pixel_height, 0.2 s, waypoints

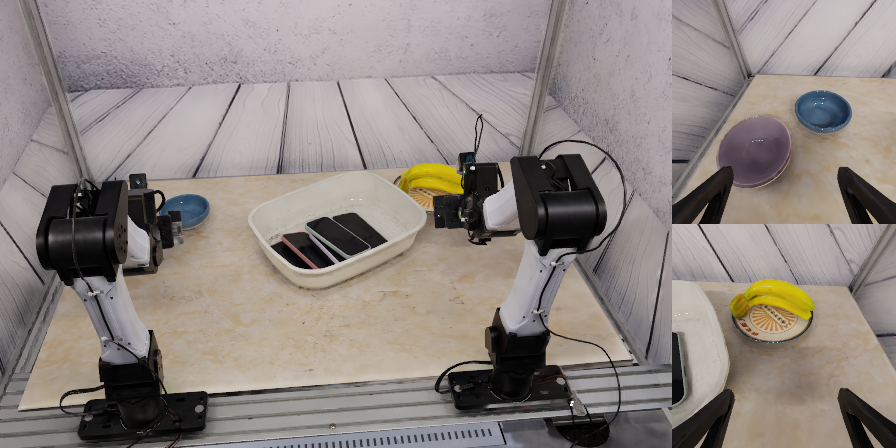R 265 742 1039, 1 50 87, 100 -7 4, 87. L -395 736 976, -27 38 88, 96 7 27, 87. Camera 865, 0 60 80, 100 1 0

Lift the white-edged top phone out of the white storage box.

R437194152475478497500
